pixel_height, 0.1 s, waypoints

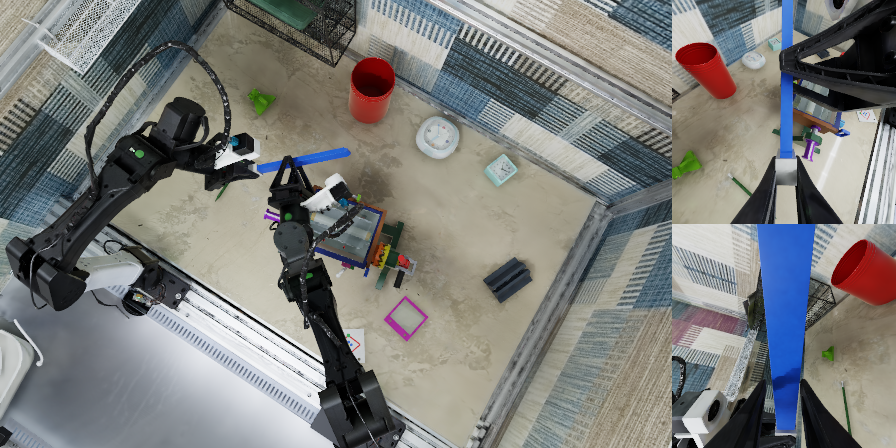R -83 910 286, -6 8 100, 35 93 -5, 37. L -170 944 287, 77 63 -2, 6 -10 -99, 17. Camera 1189, 0 98 18, 100 0 0

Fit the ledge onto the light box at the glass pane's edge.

R293167278499500500501 L252170246501500499483
